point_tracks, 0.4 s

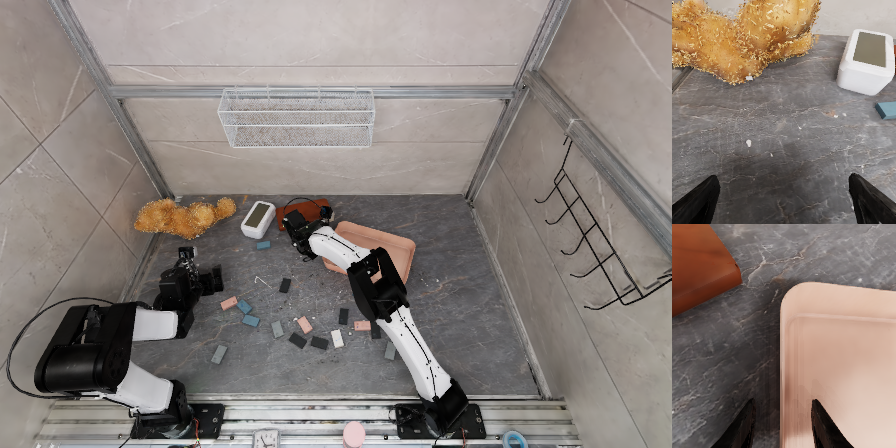R -18 64 1044, 35 3 94, 93 15 -35, 41. L -398 139 939, -9 -37 92, 99 -9 7, 92. Camera 870, 0 -65 -76
0: (315.8, 244.3, 0.931)
1: (322.1, 241.7, 1.054)
2: (339.1, 244.8, 1.033)
10: (188.7, 293.8, 0.829)
11: (221.4, 268.7, 0.943)
12: (183.1, 272.4, 0.936)

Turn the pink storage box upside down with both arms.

0: (315.7, 244.1, 0.932)
1: (321.7, 241.7, 1.055)
2: (338.6, 244.7, 1.035)
